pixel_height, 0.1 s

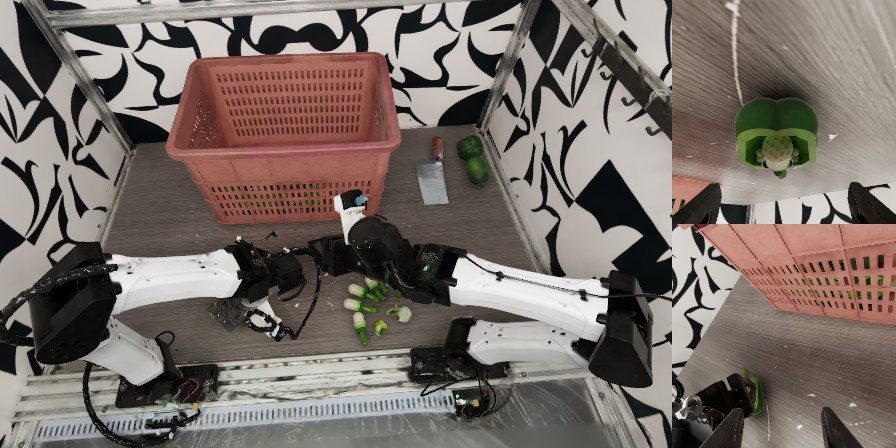R -33 623 383, -65 48 58, 75 47 46, 51. L -230 774 328, -38 88 29, -63 -2 -78, 84. Camera 841, -1 82 57, 100 2 0

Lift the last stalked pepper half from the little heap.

R324243218500500500501 L240300059501501498499
